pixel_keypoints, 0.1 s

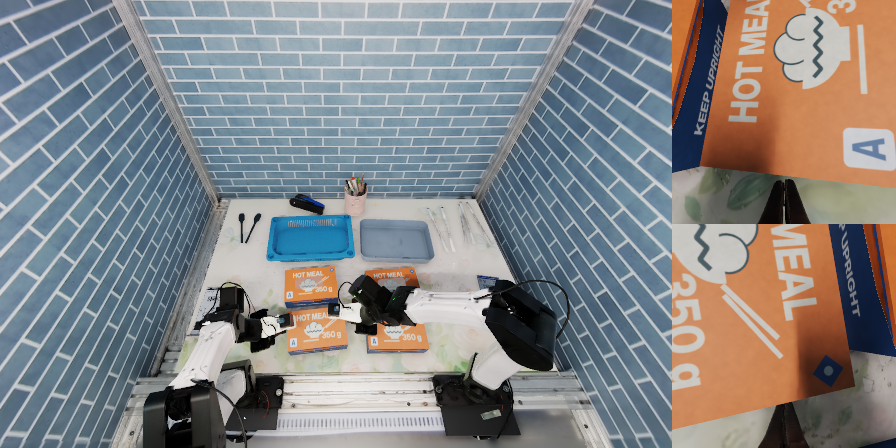R 46 293 838, -46 44 77, 4 -86 52, 0. L -163 319 818, 59 31 75, 18 85 -49, 0. Camera 876, 1 -65 -76

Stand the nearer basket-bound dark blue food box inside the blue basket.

R536637493514653492513643492 L415659499448666497448656497
